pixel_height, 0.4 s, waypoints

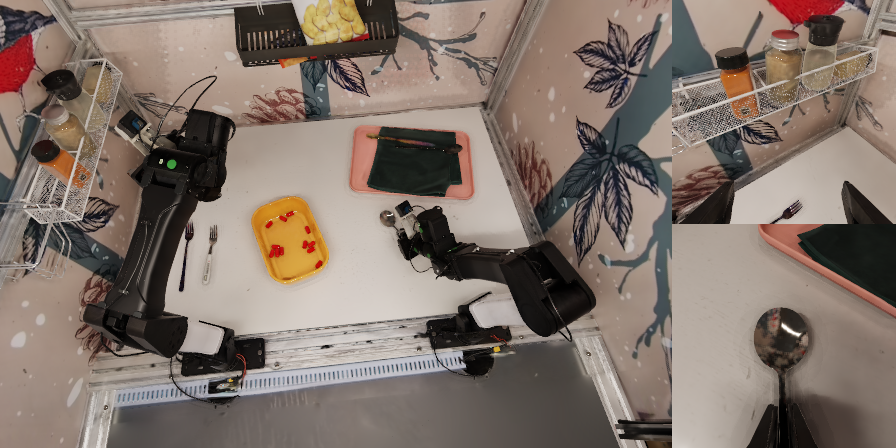R 164 923 467, -38 68 63, 84 -3 54, 6. L -377 558 445, -85 32 42, 44 0 90, 69. Camera 945, -2 88 48, 100 2 0

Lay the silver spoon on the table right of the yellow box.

R402233018507504502494 L147160387500500500501
